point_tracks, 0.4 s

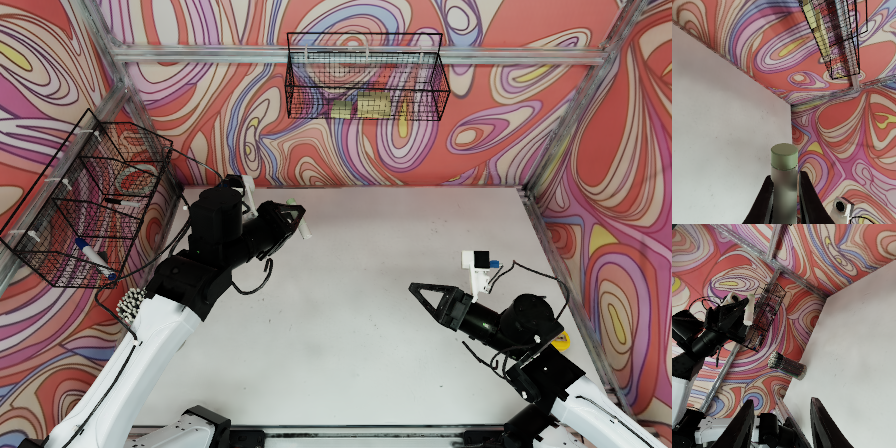R 148 119 676, -84 -42 34, 28 21 94, 39. L -75 -15 686, 57 -36 74, 55 -51 -66, 17. Camera 880, 0 -63 -78
0: (482.0, 323.6, 0.634)
1: (416.3, 289.0, 0.648)
2: (418.7, 290.4, 0.703)
10: (247.1, 241.1, 0.597)
11: (300.4, 210.3, 0.674)
12: (290.8, 220.8, 0.699)

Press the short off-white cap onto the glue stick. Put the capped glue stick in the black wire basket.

0: (478.8, 325.8, 0.641)
1: (411.9, 295.3, 0.657)
2: (415.3, 296.6, 0.713)
10: (217.1, 211.2, 0.570)
11: (234.7, 190.9, 0.683)
12: (228.4, 199.3, 0.687)
